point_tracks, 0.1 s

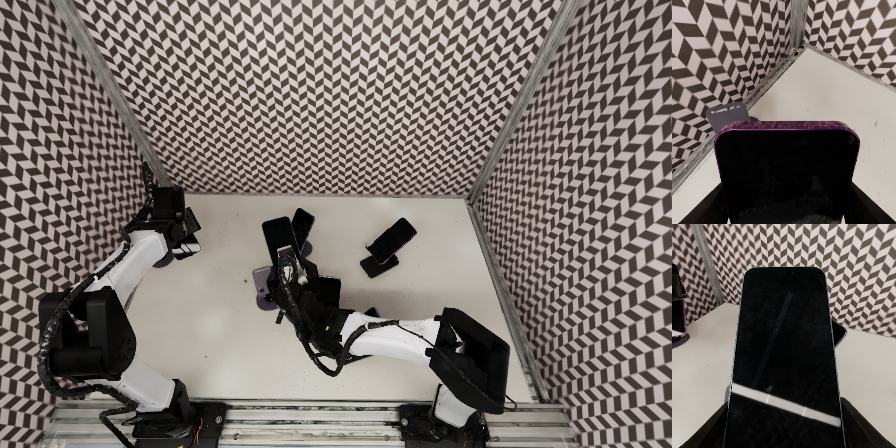R -116 103 753, -34 -56 76, 94 -28 21, 71. L -454 5 865, -46 -6 89, 81 -44 39, 71. Camera 869, 1 -63 -78
0: (301.0, 303.4, 0.663)
1: (270.2, 272.1, 0.744)
2: (306.4, 260.5, 0.763)
10: (173.5, 228.7, 0.759)
11: (189.9, 218.7, 0.883)
12: (157.0, 233.1, 0.848)

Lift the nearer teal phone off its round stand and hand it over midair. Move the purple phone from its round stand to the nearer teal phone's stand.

0: (316.7, 301.7, 0.646)
1: (284.3, 267.8, 0.723)
2: (316.8, 257.8, 0.743)
10: (180.3, 231.9, 0.739)
11: (197.3, 222.7, 0.863)
12: (167.9, 235.0, 0.835)
